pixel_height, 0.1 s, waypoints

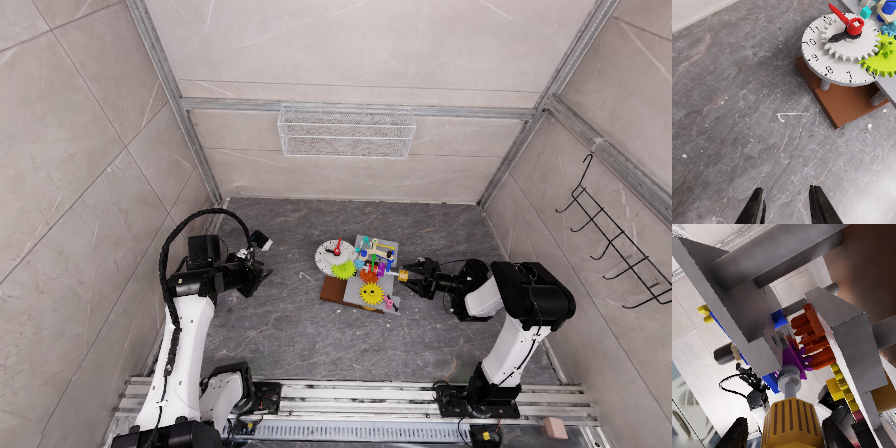R 231 716 422, -97 2 23, -9 90 -44, 46. L -173 626 377, 46 67 58, 77 1 -63, 28. Camera 849, 2 76 65, 100 -3 0

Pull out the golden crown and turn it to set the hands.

R405276129538499490501 L264270223500499500501
